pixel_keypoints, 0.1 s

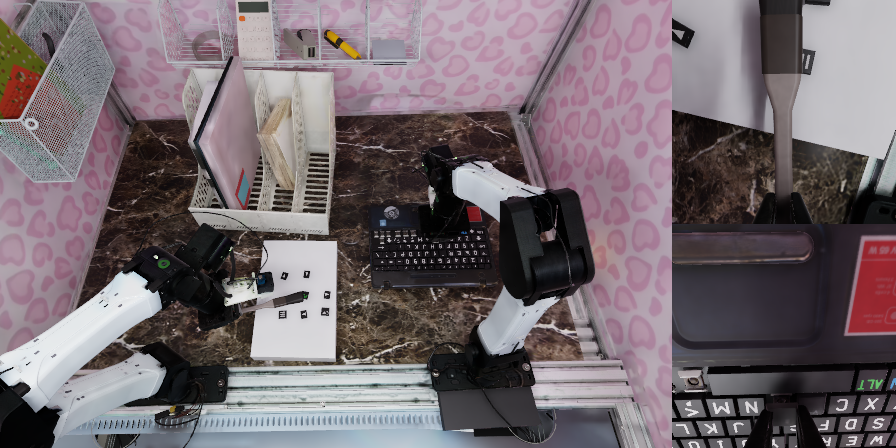R 232 30 930, 5 50 87, 100 -4 -4, 15. L -199 173 810, 27 44 86, 24 83 -50, 10. Camera 875, -2 -50 -87

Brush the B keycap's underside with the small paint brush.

R610477499590519500611518499 L368603500402636503400622497
